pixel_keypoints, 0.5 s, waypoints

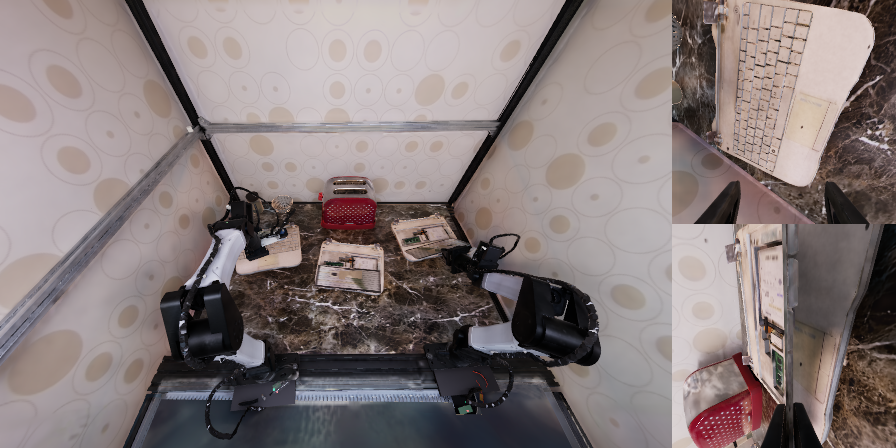R 443 113 839, -18 -26 95, 14 95 28, 4. L -282 86 763, -7 29 95, 36 90 -25, 60. Camera 799, 0 -64 -77

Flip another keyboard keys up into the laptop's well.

R636531424611515440611520435 L414524500428551498422518501
